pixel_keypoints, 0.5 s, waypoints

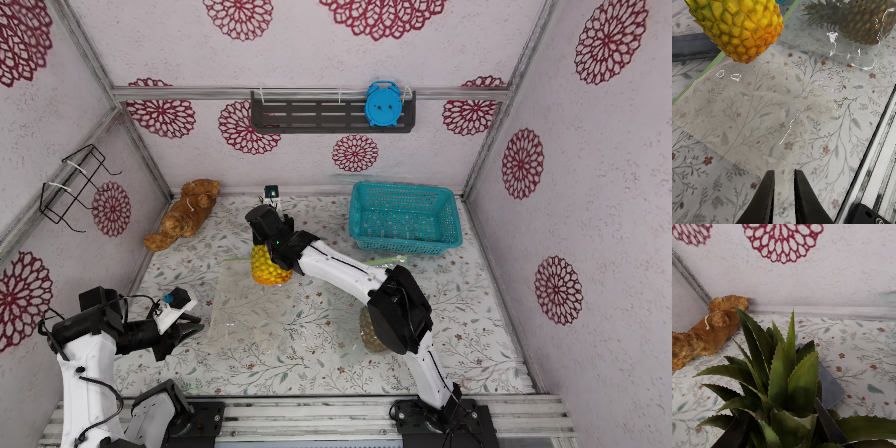R -183 -12 864, -32 -36 88, 95 -8 31, 35. L -320 231 722, 62 8 78, 58 62 -52, 15. Camera 883, 0 -64 -76

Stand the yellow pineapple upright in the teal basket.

R512467492498420465505419449 L303666500365661498358639503
